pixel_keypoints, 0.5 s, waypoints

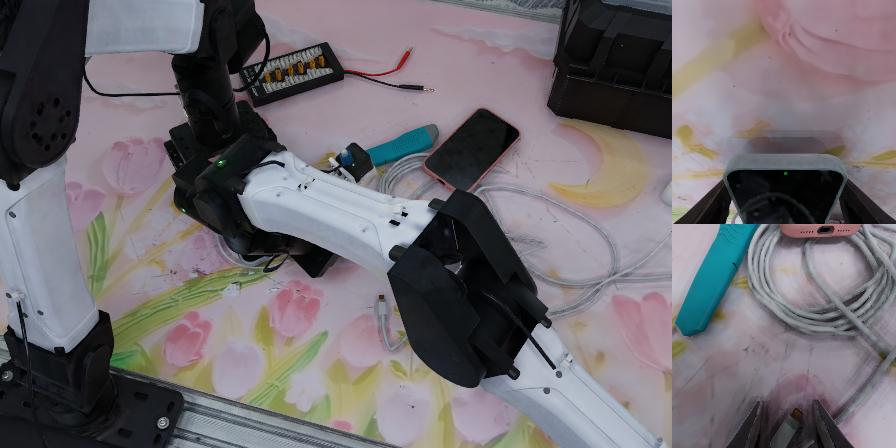R 4 10 822, 50 4 86, 66 63 -41, 32. L -136 -58 843, 5 60 79, 87 -41 26, 74. Camera 720, -1 -52 -85

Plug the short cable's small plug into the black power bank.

R438513494481499494506534496 L378330500415421493379445506
